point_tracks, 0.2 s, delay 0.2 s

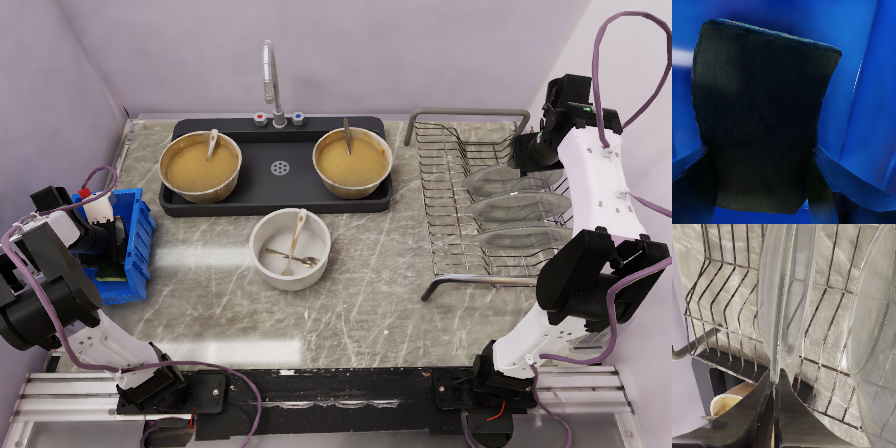R 376 -127 830, 25 9 96, 5 99 -11, 4. L -501 81 907, -8 16 98, 98 -15 10, 53. Camera 860, 2 -51 -86
0: (529.2, 146.9, 0.715)
1: (516.2, 157.2, 0.832)
2: (517.3, 168.5, 0.829)
10: (87.5, 255.1, 0.789)
11: (132.4, 256.9, 0.911)
12: (99.2, 262.1, 0.903)

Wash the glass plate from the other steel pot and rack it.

0: (529.0, 146.4, 0.714)
1: (515.5, 149.0, 0.832)
2: (517.7, 173.7, 0.828)
10: (87.4, 254.9, 0.789)
11: (135.5, 256.3, 0.911)
12: (95.8, 262.5, 0.903)
